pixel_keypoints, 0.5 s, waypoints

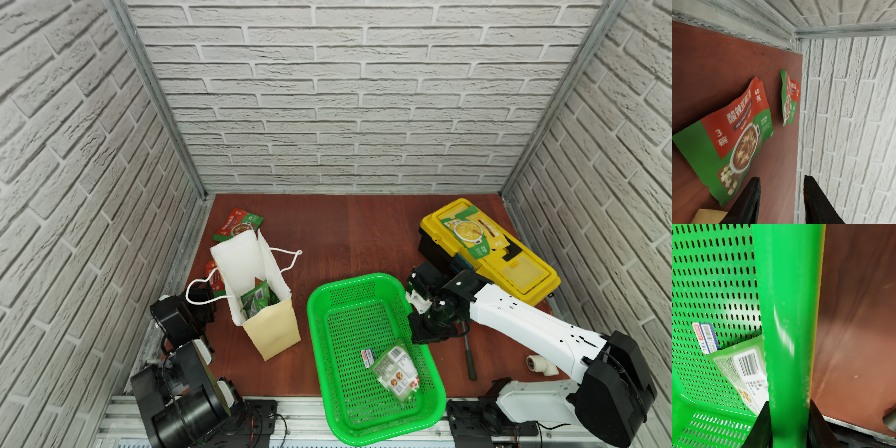R 206 283 786, -19 66 73, 96 -5 29, 19. L -358 172 879, -10 -50 86, -1 -86 -50, 30. Camera 883, 0 -63 -78

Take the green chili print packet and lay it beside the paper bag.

R603641503573675500592671506 L345635423367572430369593433
